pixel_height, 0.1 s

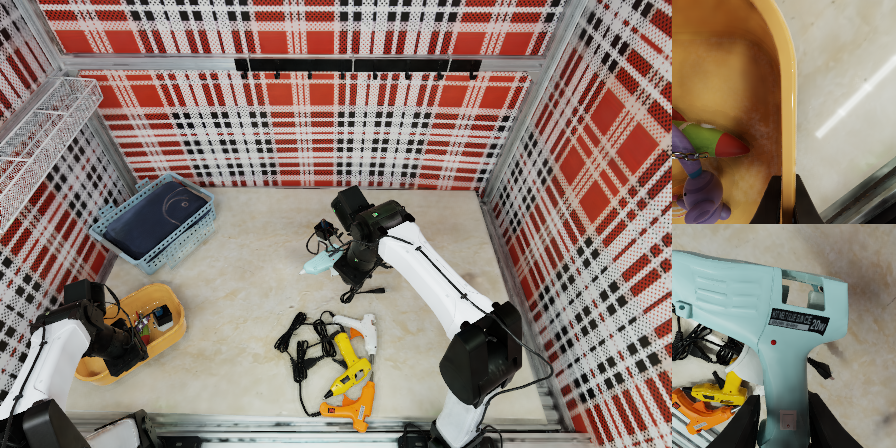R 41 701 435, -14 97 19, 65 -5 76, 34. L -426 820 298, 11 98 16, 65 5 -76, 5. Camera 894, 0 77 64, 100 -1 0

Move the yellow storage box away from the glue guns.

R363261204510503505466 L138353075507500500495
